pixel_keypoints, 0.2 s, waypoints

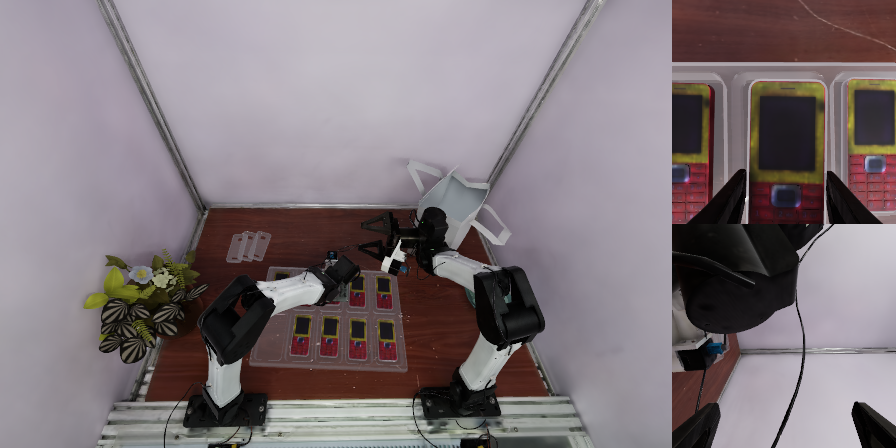R 80 39 809, -100 0 -2, 2 -66 -75, 94. L -11 213 940, 6 22 97, 100 3 -6, 55. Camera 903, 3 -65 -76

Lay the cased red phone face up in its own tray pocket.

R571521500527538496530503504 L495595504502592506492592503
